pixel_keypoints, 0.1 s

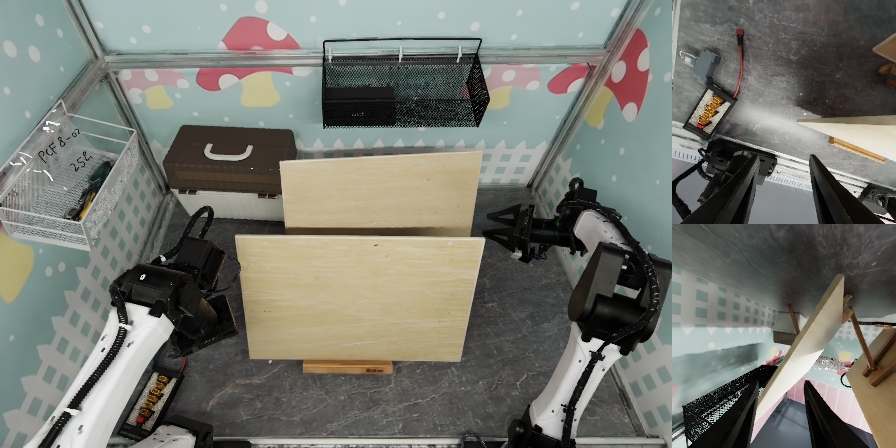R 367 4 924, -83 -11 55, -42 76 -49, 47. L -224 208 723, 1 51 86, 91 -36 20, 53. Camera 880, 0 -64 -77

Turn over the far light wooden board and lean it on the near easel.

R709509502655489498650515495 L349620518396641508363671511
